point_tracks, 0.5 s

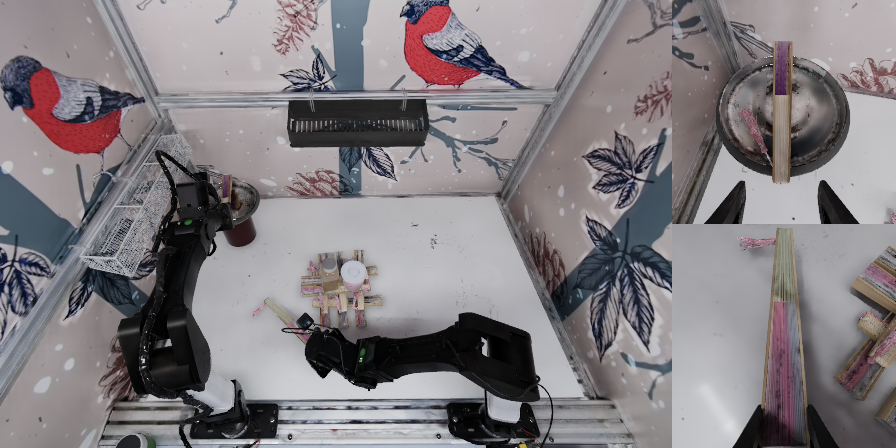R -57 316 830, -50 9 86, 67 -59 45, 30. L -323 -28 868, -12 -20 97, 98 -17 9, 51. Camera 895, -1 -63 -77
0: (337.0, 356.7, 0.726)
1: (307.3, 351.7, 0.819)
2: (320.8, 337.0, 0.841)
10: (206.2, 222.2, 0.751)
11: (231.4, 211.7, 0.871)
12: (205.1, 216.0, 0.864)

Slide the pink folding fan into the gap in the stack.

0: (341.2, 355.0, 0.711)
1: (309.9, 349.1, 0.802)
2: (321.4, 336.0, 0.822)
10: (205.2, 222.1, 0.744)
11: (230.9, 211.0, 0.864)
12: (204.0, 215.3, 0.858)
